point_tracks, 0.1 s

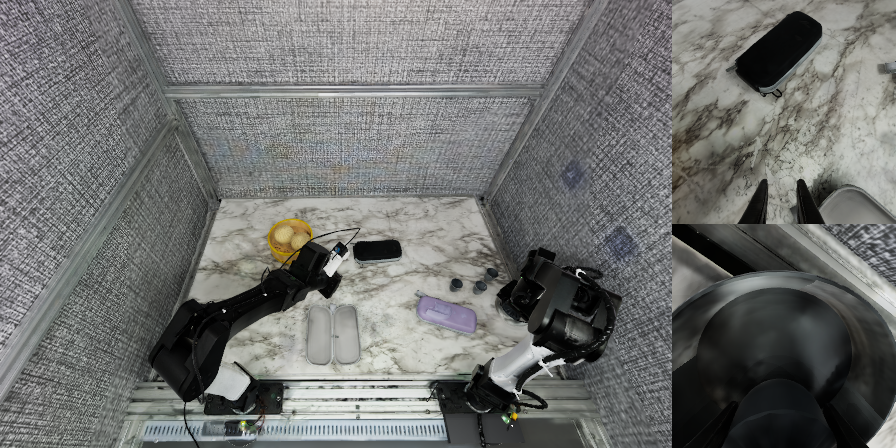R 553 267 902, 16 63 76, 51 61 -61, 58. L 1 157 878, 50 6 86, 71 54 -45, 20. Camera 905, -1 -63 -77
0: (526.3, 292.5, 0.810)
1: (502.4, 300.1, 0.925)
2: (524.4, 319.7, 0.878)
10: (313.7, 279.8, 0.775)
11: (340.9, 279.7, 0.869)
12: (331.7, 271.6, 0.887)

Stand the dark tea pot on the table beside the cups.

0: (528.9, 290.4, 0.806)
1: (505.1, 298.8, 0.920)
2: (526.2, 317.4, 0.876)
10: (313.7, 279.9, 0.775)
11: (341.0, 279.7, 0.869)
12: (331.7, 271.5, 0.887)
